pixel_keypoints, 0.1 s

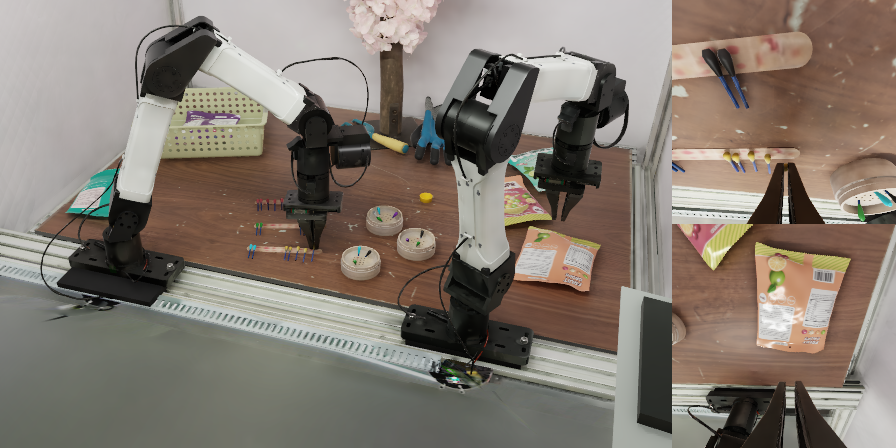R 373 -20 1261, 1 81 59, 95 17 -25, 11. L -40 33 1389, 1 89 45, 100 4 -9, 5. Camera 828, 0 -83 -56

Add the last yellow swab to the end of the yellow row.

R734390500713480500729485500 L478441503484529505474528505
